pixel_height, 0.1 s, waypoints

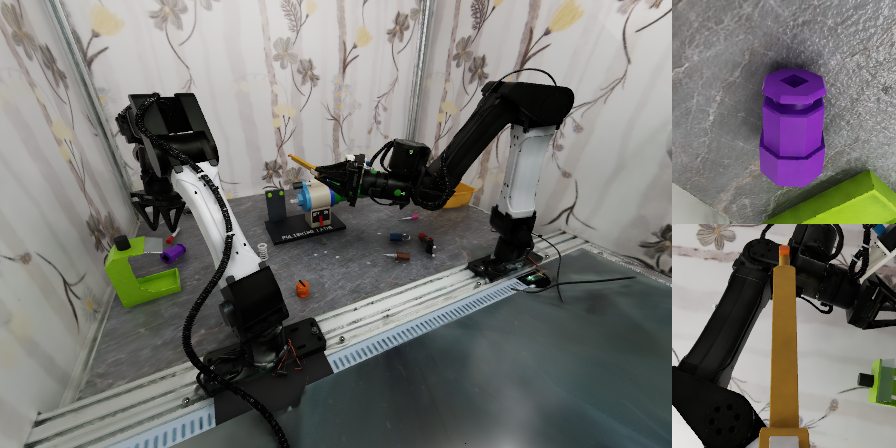R -32 191 581, -98 -15 14, -13 98 13, 16. L -432 332 592, -7 98 -21, 97 2 -22, 51. Camera 430, 0 48 88, 100 0 0

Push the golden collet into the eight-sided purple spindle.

R322173239498500500484 L166239067500500500501
